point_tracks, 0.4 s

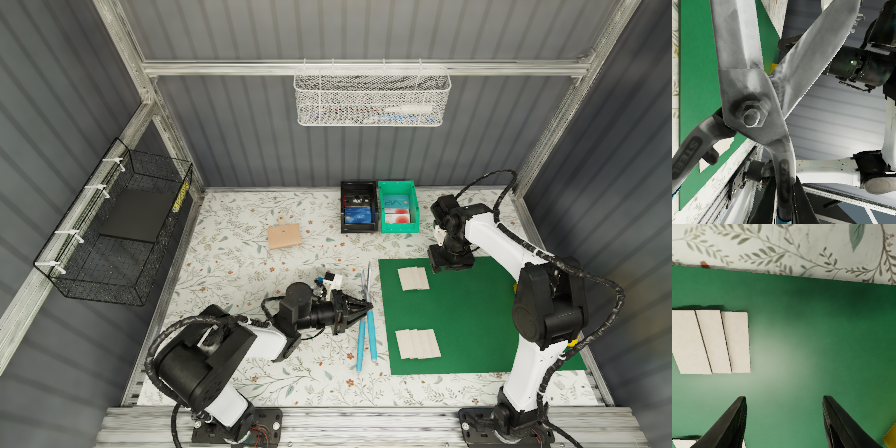R 304 125 934, 8 56 82, 99 -13 -1, 53. L 75 205 817, 97 -7 23, 10 -76 -65, 13. Camera 900, -2 -61 -79
0: (454.1, 247.0, 0.835)
1: (432.2, 270.4, 0.934)
2: (458.3, 267.1, 0.933)
10: (318.6, 314.8, 0.789)
11: (368.0, 304.0, 0.807)
12: (365.9, 312.0, 0.828)

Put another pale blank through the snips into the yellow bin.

0: (414.0, 243.9, 0.885)
1: (399.2, 269.0, 0.980)
2: (424.1, 265.2, 0.978)
10: (318.7, 314.7, 0.789)
11: (367.7, 305.5, 0.811)
12: (366.4, 310.4, 0.824)
